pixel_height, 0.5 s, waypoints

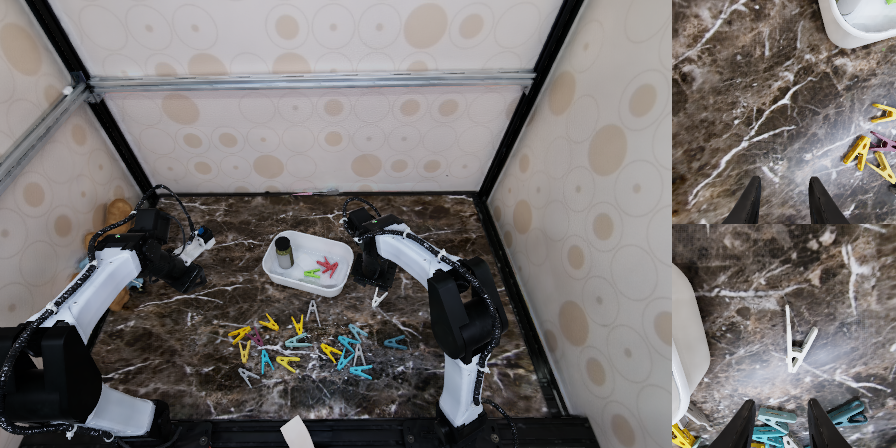R 92 793 459, 4 100 9, 94 -1 -33, 39. L -345 739 448, 20 93 31, 83 1 -55, 33. Camera 883, 0 77 64, 100 0 0

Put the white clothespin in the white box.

R376292064503519500501 L197278144500500500501
